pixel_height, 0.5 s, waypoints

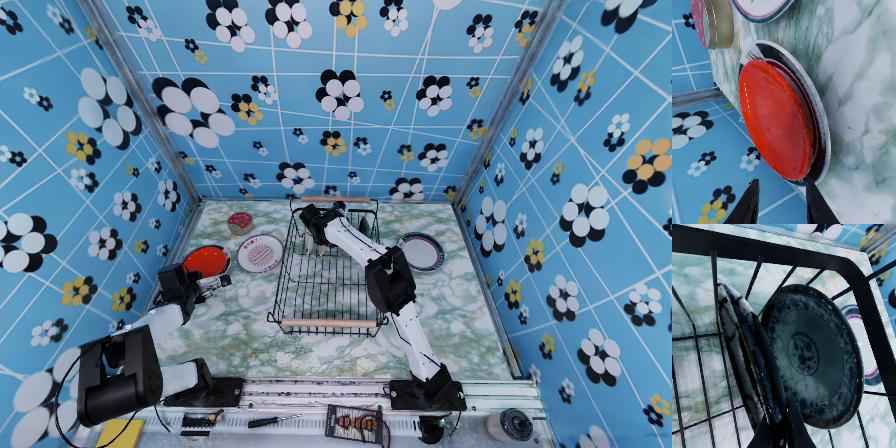R 57 773 578, 51 70 51, 86 -43 -27, 7. L -450 825 439, -21 65 73, 16 76 -63, 34. Camera 901, 1 77 63, 100 -1 0

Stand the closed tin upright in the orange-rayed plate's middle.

R351234154501501490493 L203266096487492459558
